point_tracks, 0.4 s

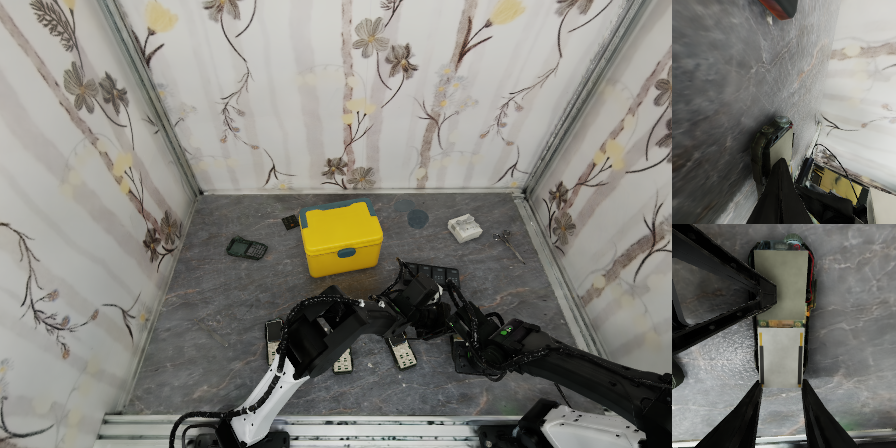R 315 331 845, 4 47 88, 100 4 -7, 40. L 306 269 905, 85 37 37, 52 -51 -68, 0. Camera 904, -2 -63 -78
0: (484.1, 355.2, 0.739)
1: (454.7, 361.4, 0.847)
2: (480.1, 363.1, 0.843)
10: (419.6, 316.3, 0.860)
11: (458.1, 327.8, 0.899)
12: (452.3, 330.2, 0.912)

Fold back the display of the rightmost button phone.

0: (486.7, 347.3, 0.727)
1: (456.9, 354.8, 0.834)
2: (482.0, 356.4, 0.830)
10: (418.3, 317.7, 0.865)
11: (455.6, 329.5, 0.906)
12: (449.7, 332.0, 0.919)
